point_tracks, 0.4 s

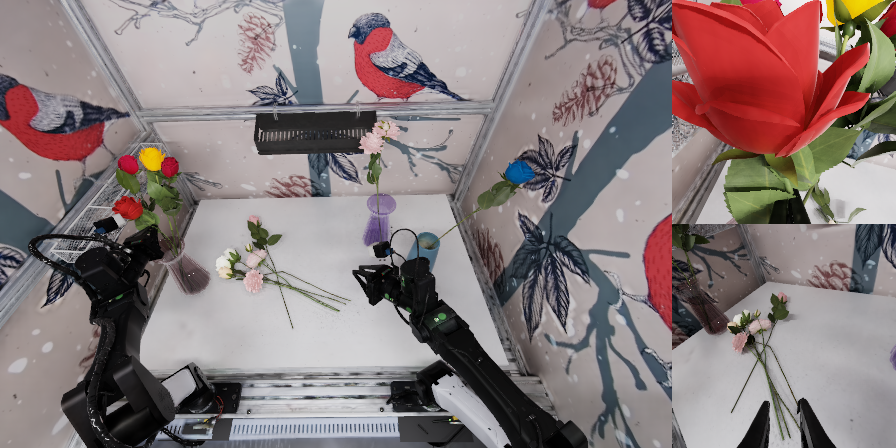R 63 127 730, -68 -27 68, 73 -33 60, 23. L -497 13 749, -2 -73 68, 96 -21 -20, 3. Camera 871, -2 -64 -77
0: (397.6, 292.0, 0.648)
1: (354.1, 275.6, 0.717)
2: (365.2, 268.5, 0.743)
10: (130.9, 265.6, 0.667)
11: (156.1, 227.9, 0.747)
12: (149.2, 229.6, 0.751)

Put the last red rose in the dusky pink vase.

0: (397.6, 292.0, 0.648)
1: (354.0, 275.6, 0.717)
2: (365.4, 268.4, 0.743)
10: (130.5, 265.5, 0.665)
11: (155.1, 227.3, 0.744)
12: (148.9, 228.8, 0.747)
